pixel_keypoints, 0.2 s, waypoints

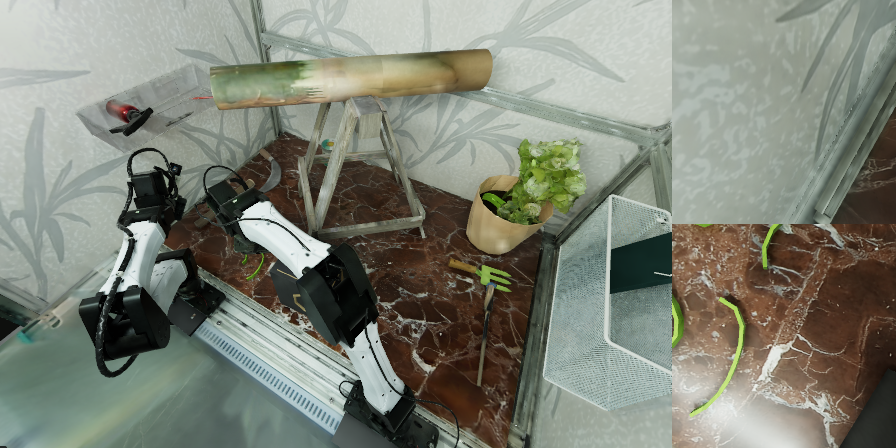R -184 55 761, -1 28 96, 100 -7 3, 18. L -499 -73 865, -42 -25 87, 84 27 48, 22. Camera 782, 0 -62 -78

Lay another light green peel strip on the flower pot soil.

R408523544411540536429540537 L328475500341468503322459498
